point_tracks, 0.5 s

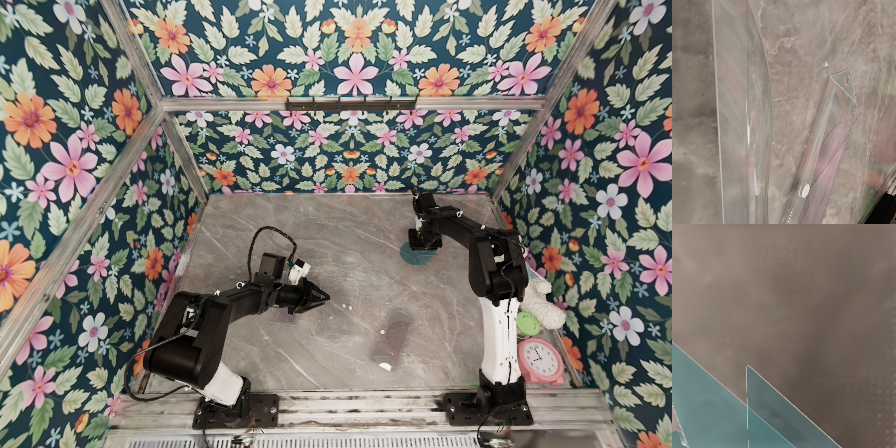R 289 79 1067, 4 40 92, 100 -2 -4, 34. L -35 214 874, 85 23 47, 50 -59 -63, 25. Camera 902, -1 -62 -78
0: (427.7, 234.0, 0.957)
1: (411.8, 246.9, 1.068)
2: (427.6, 246.7, 1.066)
10: (284.1, 294.5, 0.818)
11: (327.5, 296.0, 0.860)
12: (319.9, 303.0, 0.889)

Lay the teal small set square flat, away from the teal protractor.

0: (428.2, 235.5, 0.959)
1: (414.2, 248.7, 1.069)
2: (424.7, 248.8, 1.068)
10: (280.9, 294.8, 0.820)
11: (328.3, 293.3, 0.847)
12: (313.4, 307.5, 0.903)
